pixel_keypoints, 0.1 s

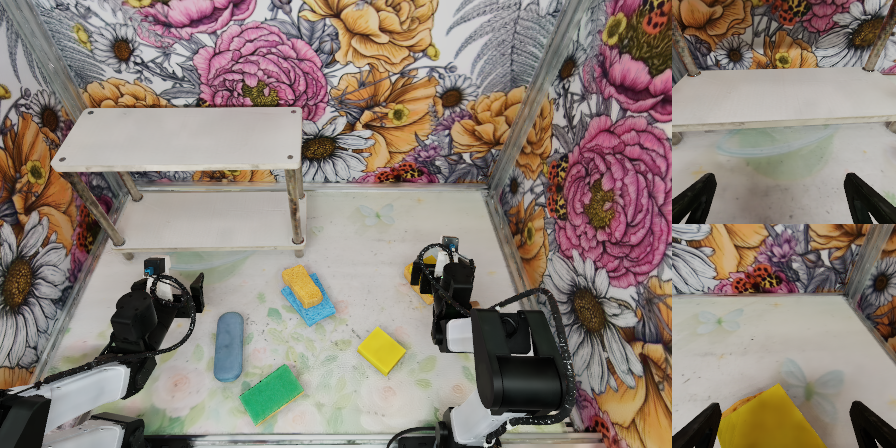R 248 89 945, 10 -50 86, 100 6 -8, 94. L -349 119 874, 4 -57 82, 100 4 -2, 94. Camera 880, 1 -64 -77

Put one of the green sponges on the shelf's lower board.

L326663477379608482329599490
